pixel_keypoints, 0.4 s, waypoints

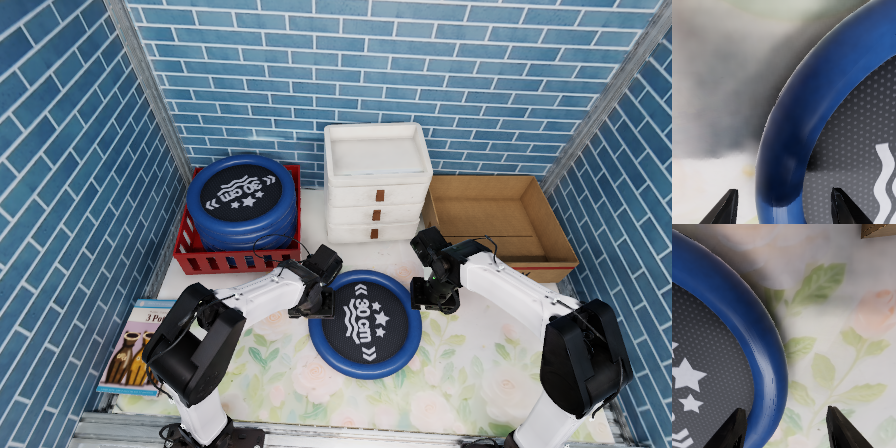R 221 198 864, -3 54 84, 100 7 -1, 49. L -52 215 893, 8 44 89, 100 -2 -8, 55. Camera 885, 3 -62 -79

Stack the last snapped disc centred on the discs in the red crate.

R655577405616587434649589435 L466636480498615484467619501
